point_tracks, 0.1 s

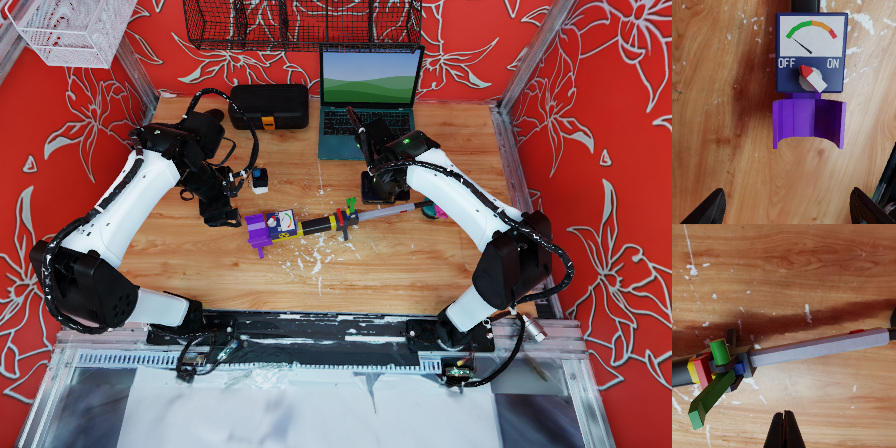R 99 -61 836, -7 23 97, 100 0 7, 0. L -229 -35 797, 24 39 89, 23 87 -44, 78. Camera 869, 1 -46 -89
0: (388.9, 180.2, 0.719)
1: (373.8, 198.2, 0.835)
2: (382.2, 198.2, 0.837)
10: (203.5, 182.1, 0.690)
11: (236.2, 227.6, 0.776)
12: (231.9, 190.5, 0.819)

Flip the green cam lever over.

0: (384.2, 179.5, 0.716)
1: (369.5, 194.5, 0.833)
2: (377.8, 193.8, 0.835)
10: (203.5, 182.1, 0.690)
11: (236.2, 227.6, 0.776)
12: (231.9, 190.4, 0.819)
